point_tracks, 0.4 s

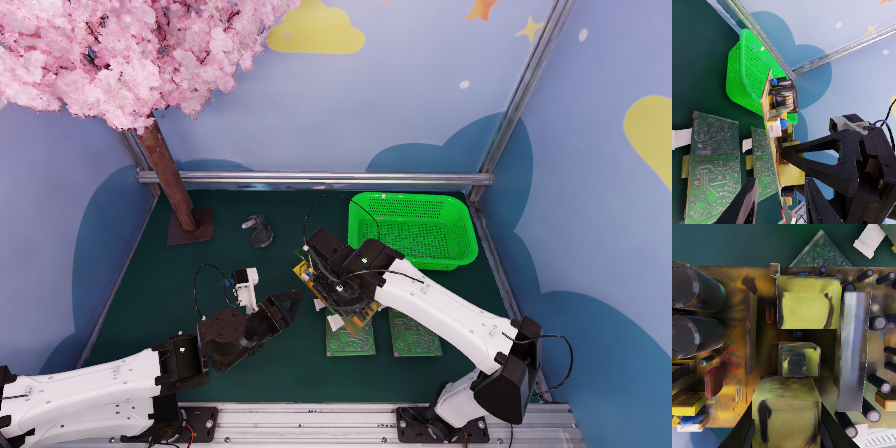R -7 155 728, -20 34 92, 69 71 -11, 37. L -85 155 699, 65 -42 64, 46 -45 -77, 36. Camera 879, 1 -63 -77
0: (344.6, 285.1, 0.618)
1: (323.6, 284.7, 0.731)
2: (341.6, 303.9, 0.725)
10: (249.7, 333.3, 0.623)
11: (300.8, 293.5, 0.678)
12: (291.1, 300.9, 0.721)

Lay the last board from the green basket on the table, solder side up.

0: (344.4, 287.4, 0.602)
1: (330.0, 289.8, 0.716)
2: (336.1, 296.8, 0.714)
10: (250.9, 340.3, 0.624)
11: (300.2, 297.3, 0.677)
12: (291.7, 305.0, 0.720)
